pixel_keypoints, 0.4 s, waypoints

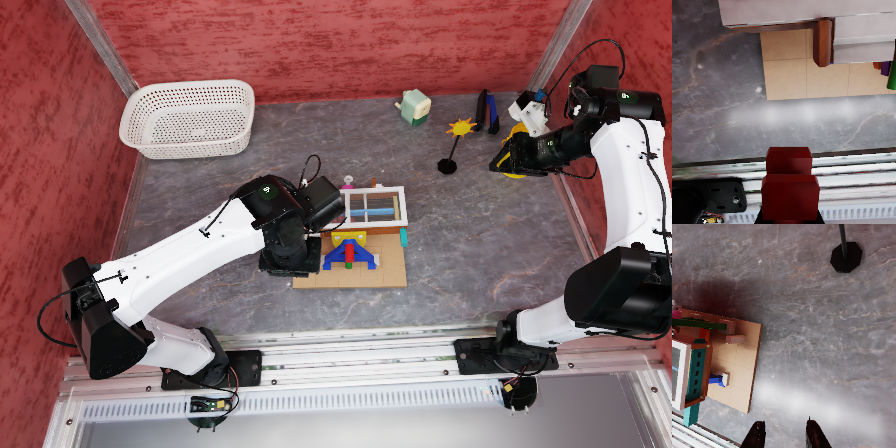R 317 -111 730, -39 13 91, 92 3 39, 20. L -75 87 719, 2 44 90, 100 5 -5, 13. Camera 831, -2 -49 -87

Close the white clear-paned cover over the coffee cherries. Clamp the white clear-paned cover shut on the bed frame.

R719387506651411499668416505 L467512537483550531473551531
